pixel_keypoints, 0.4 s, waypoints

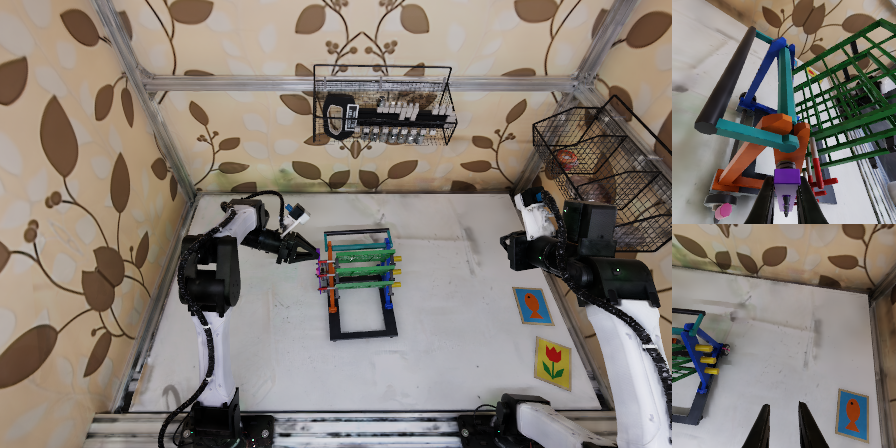R 358 33 718, -14 -18 97, 98 -14 11, 19. L -57 77 905, 95 29 13, 3 34 -94, 15. Camera 898, 0 -63 -77

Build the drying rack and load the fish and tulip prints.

R716547500663526499682522500 L434529504479551512478546497
